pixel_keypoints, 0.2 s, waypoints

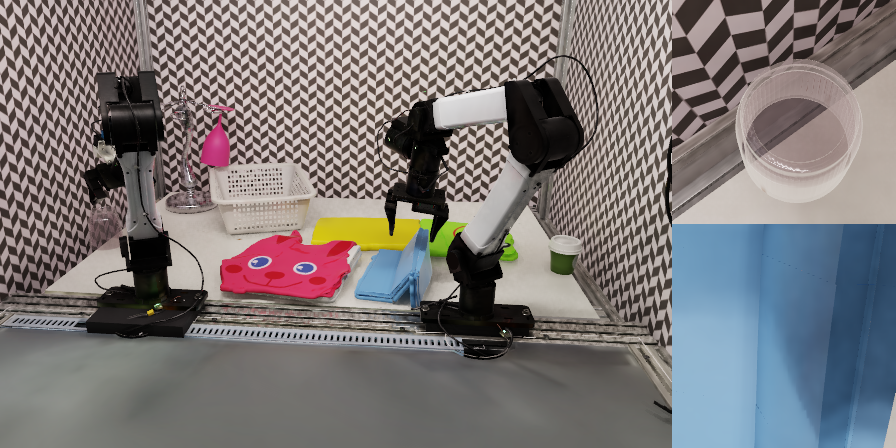R 154 16 1168, -11 88 46, 98 17 -9, 73. L -510 -66 1327, -51 54 67, 67 -25 70, 89. Camera 541, 0 -94 -34

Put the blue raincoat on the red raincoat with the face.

R581455514556529525604535514 L293410500302450502256465498
